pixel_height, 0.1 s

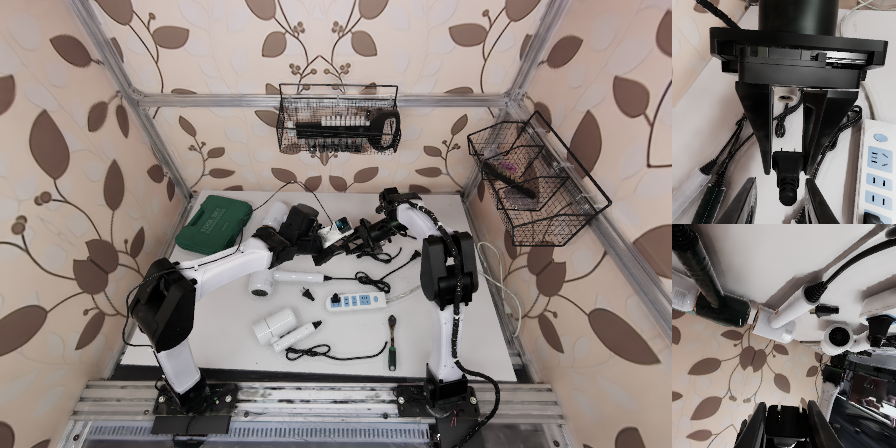R 30 729 499, -83 54 -15, 34 26 -90, 27. L 1 704 489, 67 63 39, 36 19 -92, 33. Camera 878, -1 78 63, 100 1 0

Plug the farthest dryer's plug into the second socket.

R348248150500500500489 L341247170498502499501
